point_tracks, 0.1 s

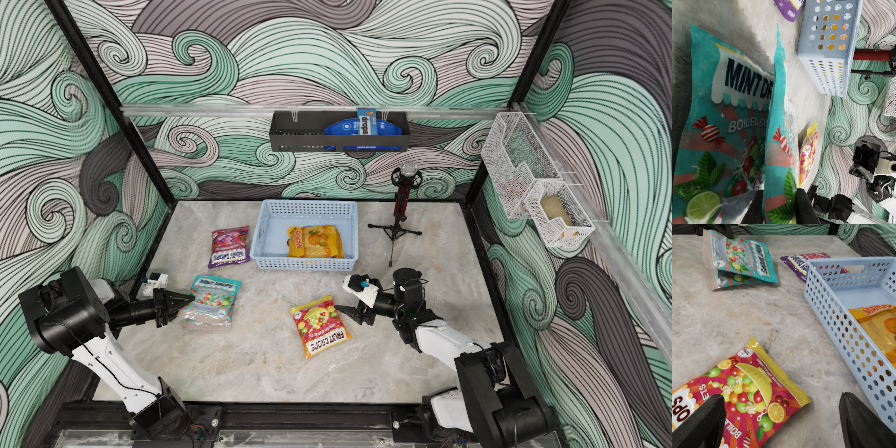R 21 186 834, -88 -9 46, 34 -80 50, 66. L -418 221 914, 82 -10 57, 33 -73 -60, 13. Camera 912, 0 -64 -77
0: (388.0, 305.1, 0.779)
1: (338.4, 311.1, 0.813)
2: (349.2, 280.9, 0.856)
10: (140.6, 312.0, 0.846)
11: (189.8, 297.8, 0.904)
12: (189.2, 304.7, 0.924)

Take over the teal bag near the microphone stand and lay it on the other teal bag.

0: (388.1, 305.0, 0.779)
1: (338.3, 311.0, 0.813)
2: (349.1, 280.7, 0.855)
10: (140.0, 312.2, 0.844)
11: (189.3, 299.2, 0.906)
12: (189.0, 303.3, 0.918)
